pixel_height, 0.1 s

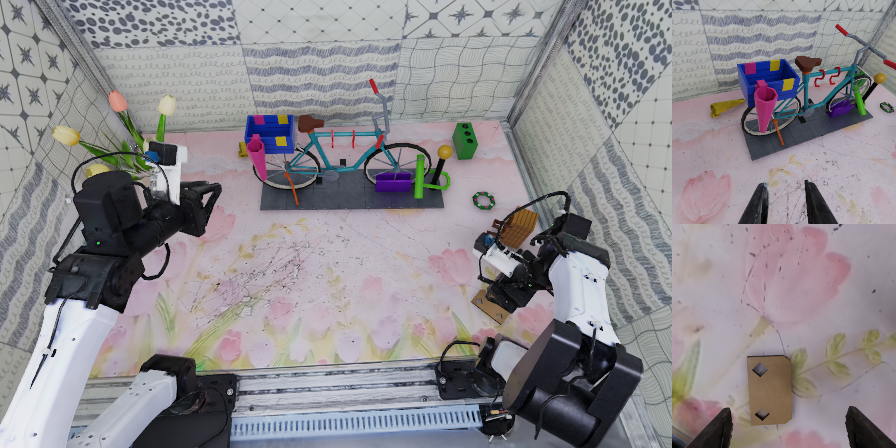R 348 778 313, -17 96 23, 70 -5 72, 70. L -227 543 397, 41 39 83, 91 -15 -38, 21. Camera 858, -1 86 51, 100 1 0

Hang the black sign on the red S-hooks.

R497293069493499502499 L209189319500503499501
